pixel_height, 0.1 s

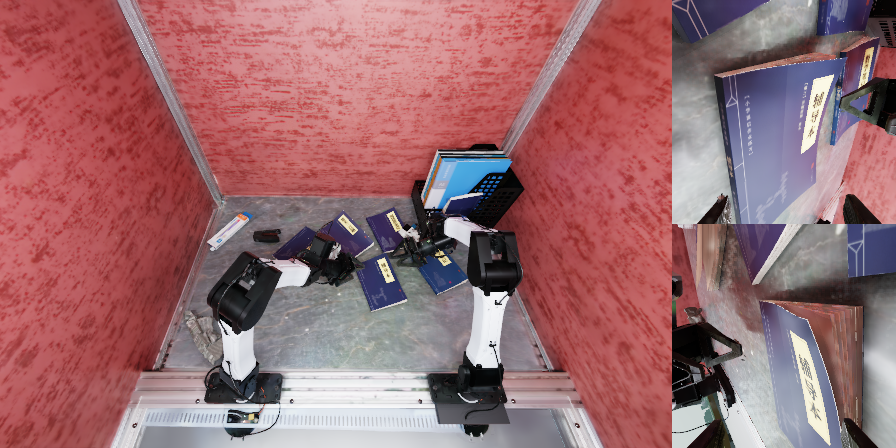R 218 814 501, -83 56 -11, 55 83 5, 59. L 76 816 455, 78 58 22, 55 -81 18, 58. Camera 883, 1 78 63, 100 -1 0

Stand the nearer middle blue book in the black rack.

R395264038501500499501 L357276034500500500501
